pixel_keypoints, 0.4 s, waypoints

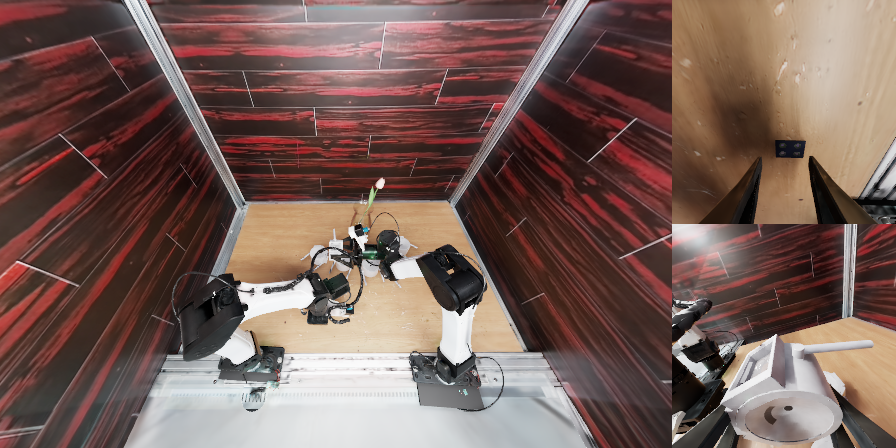R 4 98 737, -100 -3 4, 5 -58 81, 72. L -57 322 725, -1 61 80, -5 79 -61, 48. Camera 795, -1 -63 -78

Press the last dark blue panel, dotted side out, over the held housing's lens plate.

R534542500501547524502533478 L481621501482655492484620504
